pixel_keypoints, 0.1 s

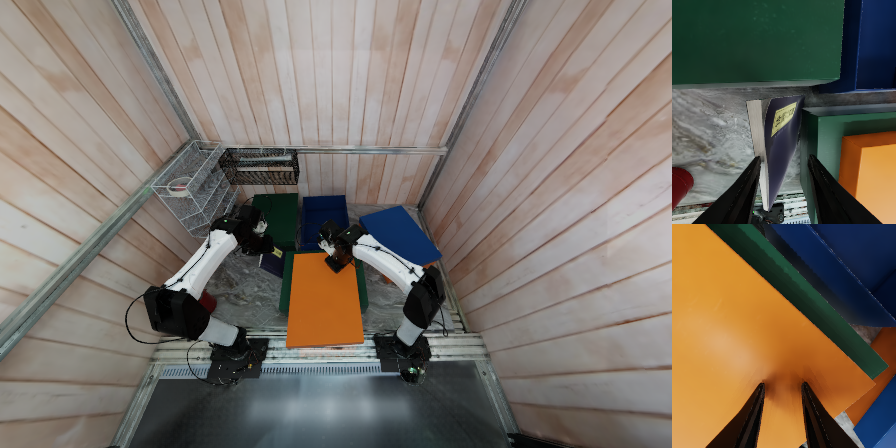R 3 162 785, -15 49 86, 72 -54 44, 40. L -285 107 810, 11 40 91, 99 -10 -8, 47. Camera 874, 0 -64 -77

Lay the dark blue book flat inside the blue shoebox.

R506550527497576518508562518 L423523508443542499429544496
